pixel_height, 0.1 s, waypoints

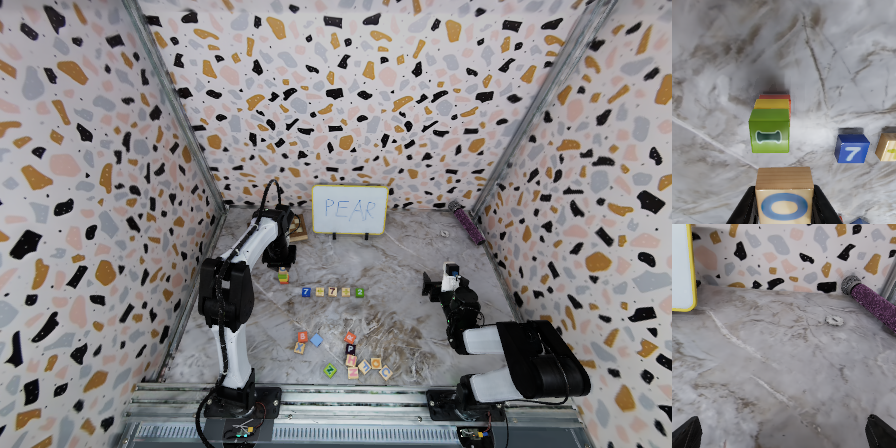R 365 784 459, 3 25 97, 100 -8 -1, 94. L -166 779 478, 1 100 -2, 100 -1 1, 28. Camera 883, 1 75 66, 100 -2 0

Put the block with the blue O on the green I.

R440275099500500500500 L282267098501501501489
